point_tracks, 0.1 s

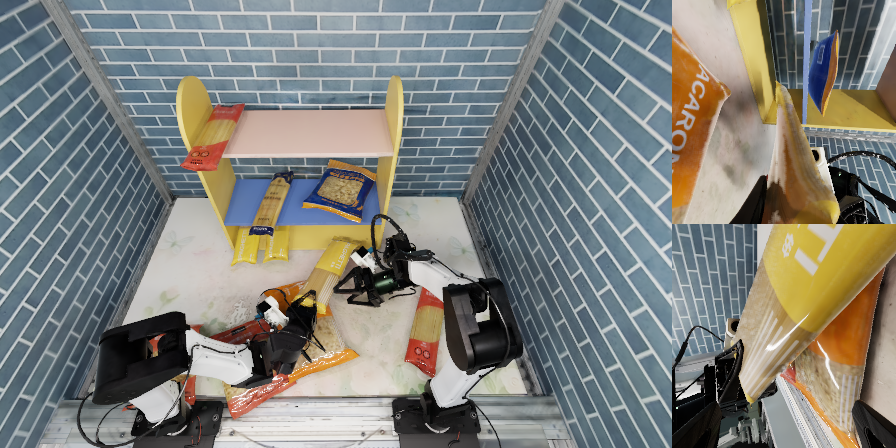R 25 186 818, -91 35 23, 38 49 79, 92. L -63 193 811, 29 -60 74, 7 -76 -65, 28. Camera 881, 0 -64 -77
0: (389.1, 281.1, 0.790)
1: (337.7, 288.0, 0.774)
2: (352.9, 301.2, 0.861)
10: (293.5, 338.6, 0.723)
11: (311.9, 292.5, 0.796)
12: (311.5, 303.6, 0.827)

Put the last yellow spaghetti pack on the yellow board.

0: (389.6, 284.1, 0.797)
1: (338.7, 290.3, 0.778)
2: (353.1, 304.7, 0.865)
10: (293.4, 338.9, 0.723)
11: (312.1, 296.6, 0.806)
12: (311.9, 301.2, 0.819)
